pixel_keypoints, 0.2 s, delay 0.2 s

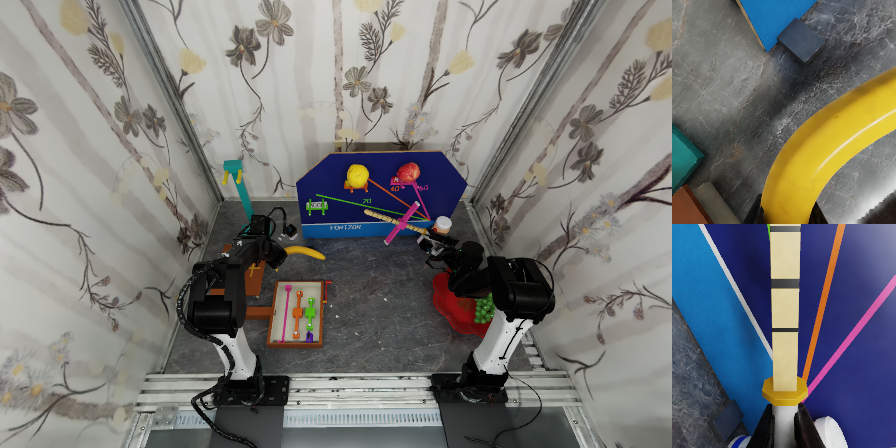R 338 36 990, -39 -63 67, 47 -76 -45, 13. L -200 114 994, 22 22 95, 73 61 -31, 25. Camera 912, 1 -63 -78

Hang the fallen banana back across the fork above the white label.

R615550500591518497594512503 L431551422449539440444533426
